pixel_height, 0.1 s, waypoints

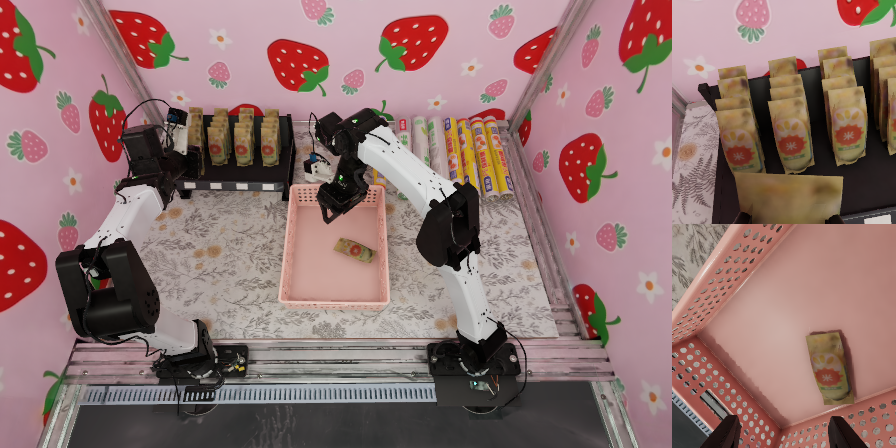R -7 730 466, -25 95 -19, 66 30 69, 54. L -354 673 618, 10 48 87, 98 12 -18, 32. Camera 889, -1 86 51, 100 1 0

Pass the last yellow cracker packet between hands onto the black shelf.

R342222122503483483499 L185147198487488491498
